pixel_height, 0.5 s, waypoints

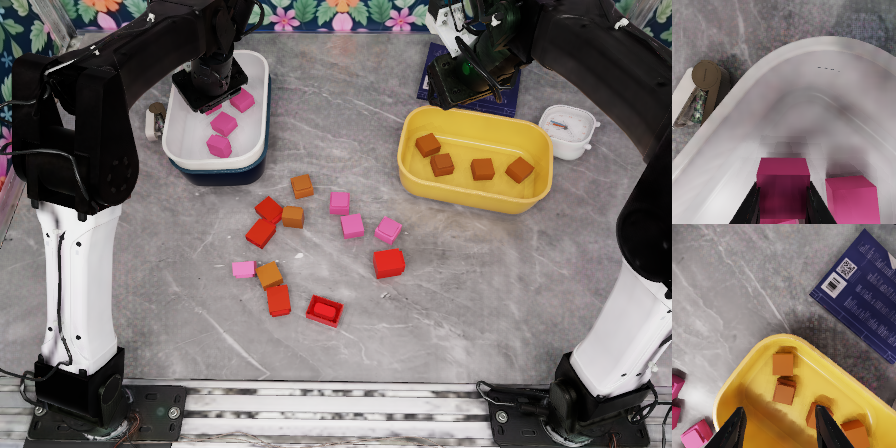R 163 539 519, -19 89 41, 91 1 42, 49. L -225 631 594, -28 90 33, 77 1 63, 31. Camera 701, -1 88 48, 100 1 0

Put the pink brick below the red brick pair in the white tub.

R448093160500500500501 L208099068502498502469
